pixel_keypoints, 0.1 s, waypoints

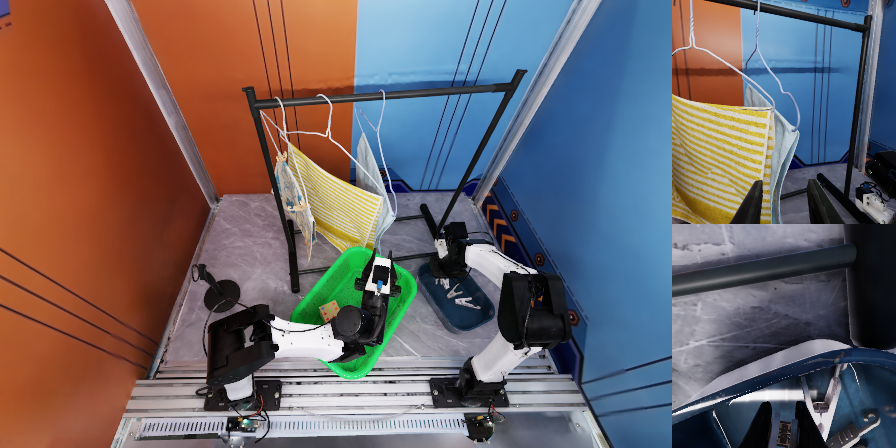R 351 167 944, -1 42 91, 100 0 1, 18. L 109 73 658, 21 -90 39, 98 16 -15, 32. Camera 877, 0 -64 -77

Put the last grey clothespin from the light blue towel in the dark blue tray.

R614563515598579511605579511 L538622500559550499534543501
